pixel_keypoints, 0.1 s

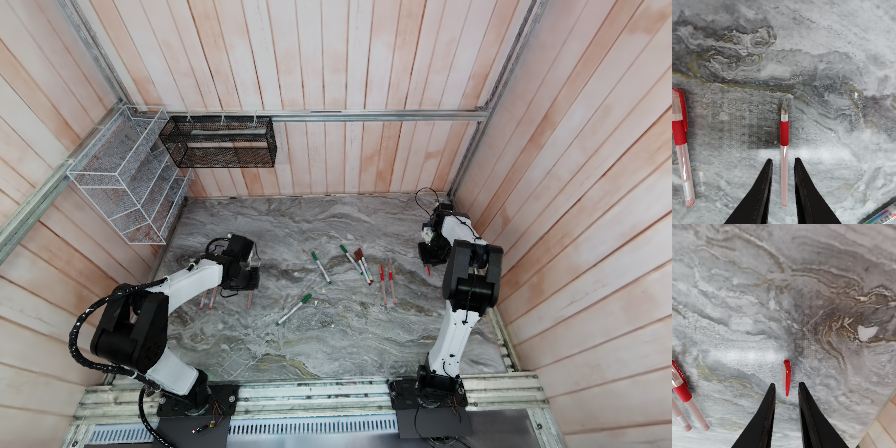R 322 137 984, 1 60 80, 100 -3 2, 24. L -285 195 937, 0 36 93, 100 -3 1, 23. Camera 889, 0 -63 -78

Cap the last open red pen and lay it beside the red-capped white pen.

R600535521586564516596563516 L405579521424591516407591516
